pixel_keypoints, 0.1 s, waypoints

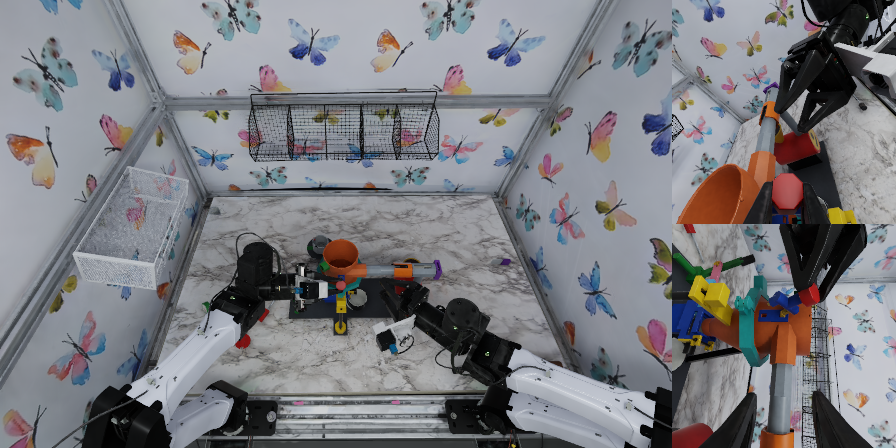R 113 148 708, -72 -45 53, -6 -72 -69, 46. L 2 136 692, 98 2 21, 1 99 -10, 21. Camera 881, 0 -63 -77

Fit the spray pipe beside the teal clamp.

R596645499549610503550583496 L446591503501599506501578504
